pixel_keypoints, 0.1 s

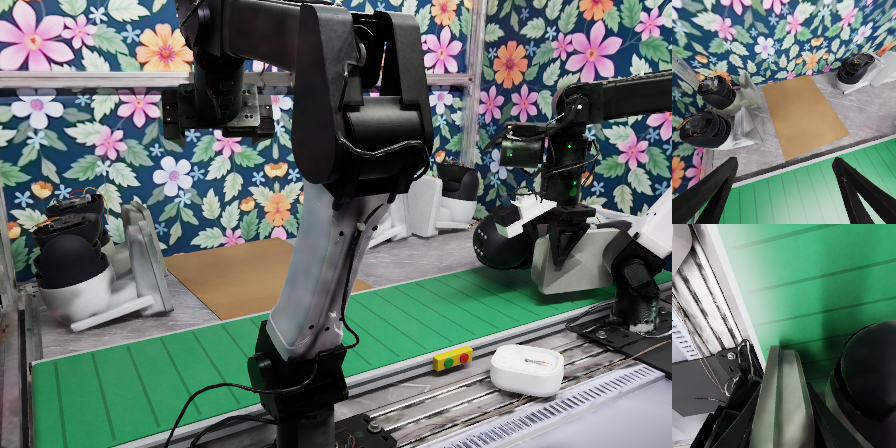R 356 48 908, -3 96 29, -32 -28 91, 39. L -170 -127 799, -20 35 92, 97 -6 23, 96. Camera 411, 1 -96 -27

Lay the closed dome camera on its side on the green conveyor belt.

R725446503719553525712547486 L384301500426370501341372499
